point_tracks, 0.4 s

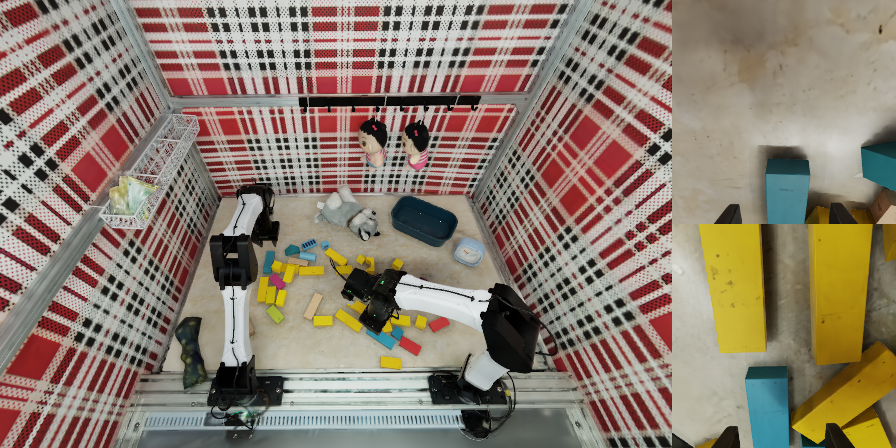R 114 293 822, -2 60 80, 59 -64 50, 42. L -251 73 1014, 0 67 74, 100 -1 1, 44. Camera 888, -1 -63 -78
0: (379.8, 307.1, 0.727)
1: (368.4, 330.0, 0.807)
2: (379.1, 313.3, 0.838)
10: (262.0, 221.8, 0.925)
11: (277.0, 243.7, 1.014)
12: (259.6, 243.9, 1.013)

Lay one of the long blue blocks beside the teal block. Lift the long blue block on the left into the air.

0: (380.1, 309.6, 0.728)
1: (370.3, 333.3, 0.806)
2: (380.5, 316.5, 0.837)
10: (261.3, 222.8, 0.920)
11: (276.4, 245.7, 1.006)
12: (259.1, 245.8, 1.006)
